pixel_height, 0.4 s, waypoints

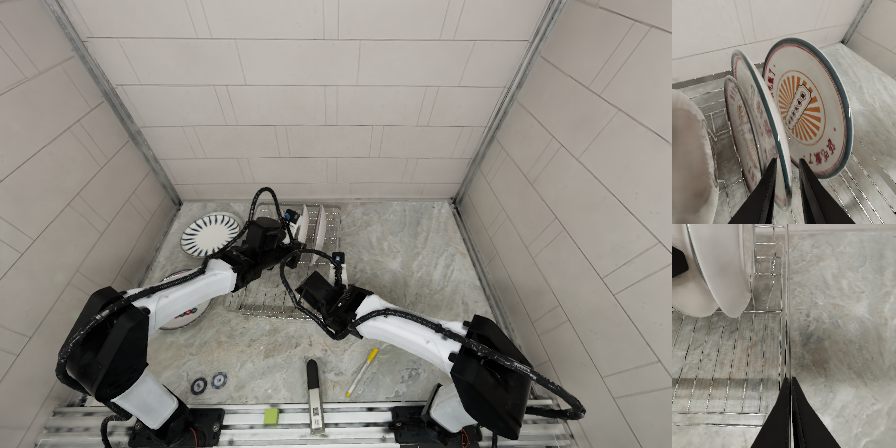R 11 691 345, 3 74 67, 100 -1 -3, 2. L -102 652 470, 46 58 67, 85 -9 -51, 22. Camera 806, 1 76 65, 100 -1 0

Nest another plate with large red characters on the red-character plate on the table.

R338290115500500500498 L299245154500500498478
